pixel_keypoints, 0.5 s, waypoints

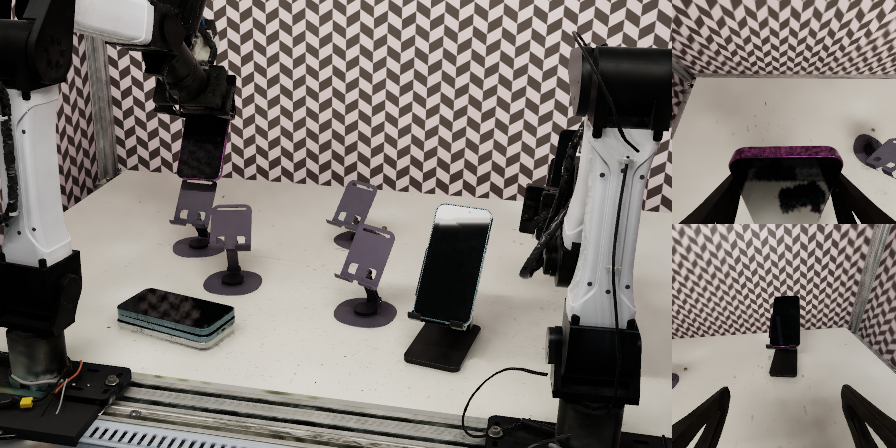R 327 -27 1191, 23 -29 93, 97 15 -20, 98. L -197 -173 1358, 19 34 92, 97 7 -23, 71. Camera 562, 0 -93 -38

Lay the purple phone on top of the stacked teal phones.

R742509500 L336279432387360432339388412
